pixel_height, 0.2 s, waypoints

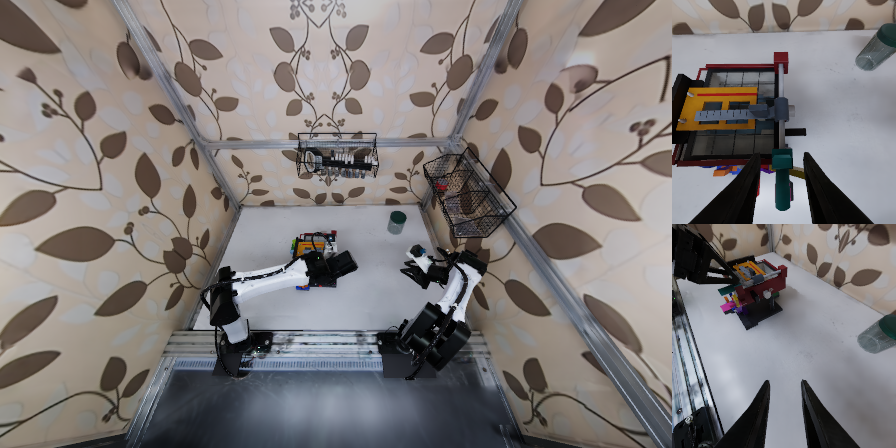R 245 683 351, -66 56 51, 61 0 79, 31. L -31 700 396, 3 72 70, 100 0 -4, 43. Camera 896, -2 77 64, 100 2 0

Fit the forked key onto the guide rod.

R406268213500500500501 L332260198500500500501
